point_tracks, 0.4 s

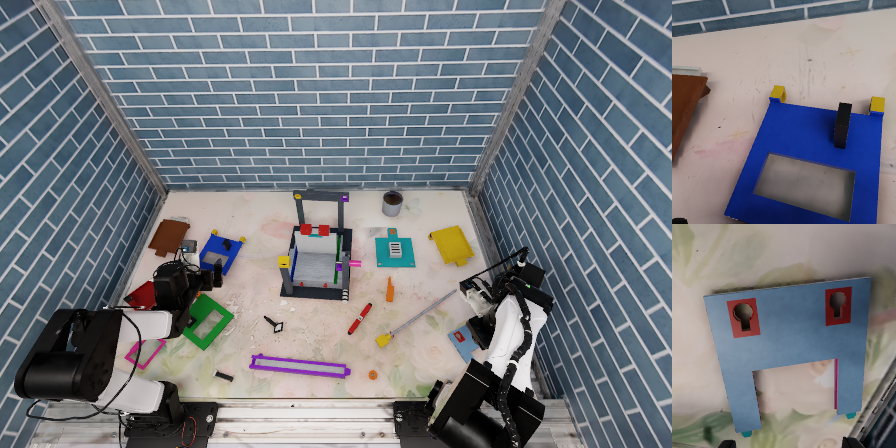R 357 263 772, 11 54 83, 92 -37 12, 50. L -386 110 934, -6 -46 89, 99 6 10, 96. Camera 875, -2 -63 -78
0: (501.6, 319.6, 0.673)
1: (473.0, 340.7, 0.768)
2: (498.5, 328.7, 0.776)
10: (187.3, 288.7, 0.827)
11: (222.4, 263.2, 0.939)
12: (180.9, 261.3, 0.928)

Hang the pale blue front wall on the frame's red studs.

0: (501.0, 328.6, 0.671)
1: (470.2, 353.6, 0.757)
2: (493.7, 340.4, 0.774)
